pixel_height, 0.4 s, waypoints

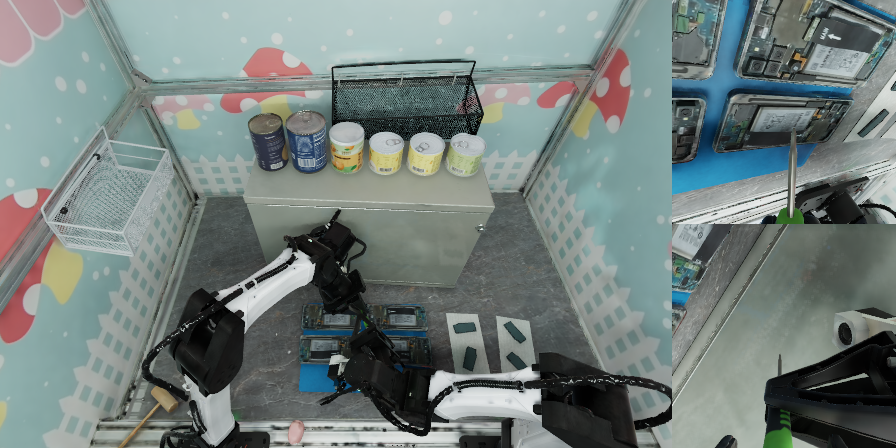R 50 771 325, -17 34 92, -55 -81 20, 40. L 40 779 363, 54 82 -17, 82 -47 32, 10. Camera 908, -2 78 62, 100 3 0

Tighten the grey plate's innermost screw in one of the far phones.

R367324138500500500460 L362310130500500500490
